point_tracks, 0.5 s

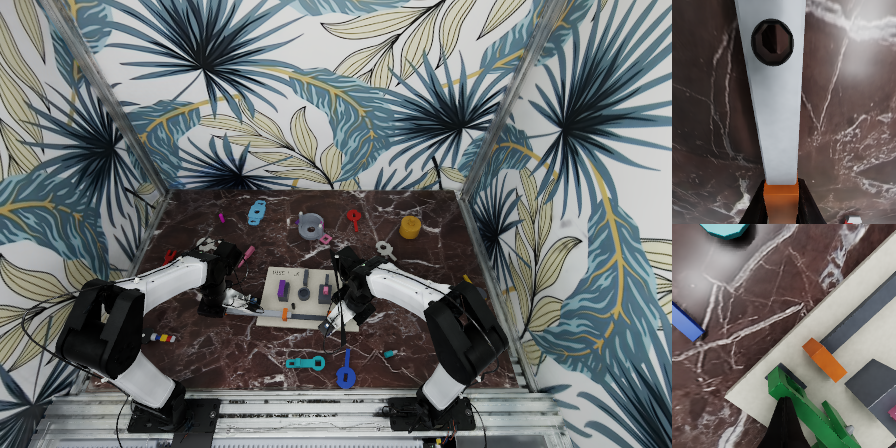R 27 254 874, -24 62 75, -68 -66 32, 0. L -334 242 901, -20 60 77, -6 78 -62, 18. Camera 890, 1 -62 -79
0: (358.5, 296.5, 0.784)
1: (348.1, 318.6, 0.871)
2: (343.1, 313.2, 0.877)
10: (214.2, 290.8, 0.808)
11: (216.5, 315.7, 0.889)
12: (220.4, 303.1, 0.913)

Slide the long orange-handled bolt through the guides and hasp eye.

0: (358.4, 297.5, 0.790)
1: (349.3, 319.3, 0.878)
2: (344.3, 314.0, 0.884)
10: (220.6, 289.2, 0.807)
11: (223.3, 311.3, 0.894)
12: (225.5, 303.5, 0.908)
